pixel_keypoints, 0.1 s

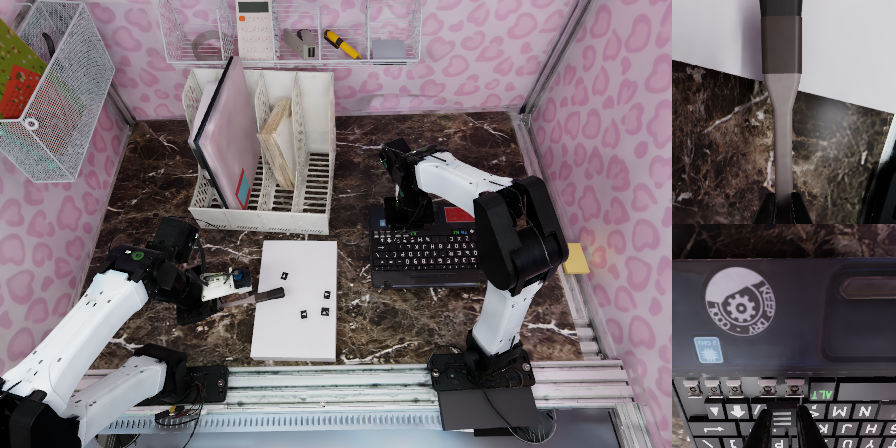R 156 11 932, 2 48 88, 100 -2 -1, 16. L -238 164 816, 30 43 85, 23 83 -50, 10. Camera 875, -2 -50 -87

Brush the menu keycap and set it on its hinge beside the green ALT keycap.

R575470513563511511576510510 L345596500383629503382614497
